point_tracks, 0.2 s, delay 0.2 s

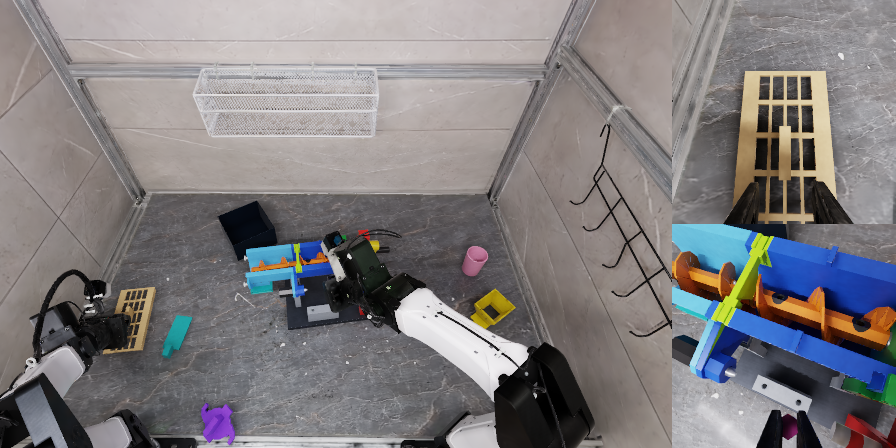R -6 134 814, -43 7 90, 85 -30 43, 11. L -510 229 869, -9 -7 99, 99 -10 8, 35. Camera 873, 0 -65 -76
0: (359.5, 289.9, 0.706)
1: (327.0, 287.5, 0.807)
2: (339.0, 282.3, 0.820)
10: (89.1, 341.4, 0.749)
11: (130.6, 320.4, 0.871)
12: (106.0, 323.1, 0.866)

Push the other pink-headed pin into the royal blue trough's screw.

0: (327.1, 240.5, 0.675)
1: (308.0, 246.0, 0.786)
2: (316.9, 243.9, 0.792)
10: (89.0, 341.4, 0.749)
11: (130.5, 320.3, 0.871)
12: (106.1, 323.1, 0.866)
